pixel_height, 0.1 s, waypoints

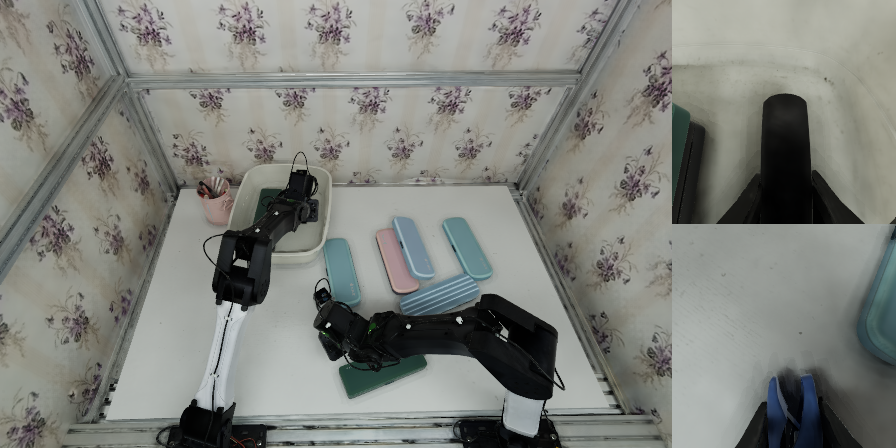R -6 856 379, -35 81 48, 81 0 58, 32. L -97 852 775, 3 72 69, 100 1 -5, 29. Camera 878, 0 77 64, 100 -1 0

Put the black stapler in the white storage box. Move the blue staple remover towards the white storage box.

R331332022500499500468 L304209027499501500471
